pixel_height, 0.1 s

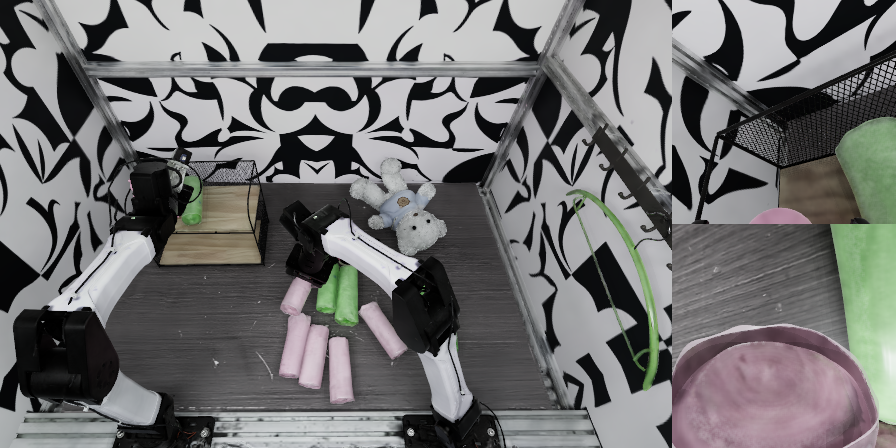R -65 789 446, -22 97 5, 92 22 -32, 38. L -398 626 615, -33 36 87, 79 61 5, 57. Camera 899, 1 79 62, 100 -2 0

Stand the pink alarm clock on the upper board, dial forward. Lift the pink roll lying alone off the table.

R304277120502501502462 L167189271494501499501
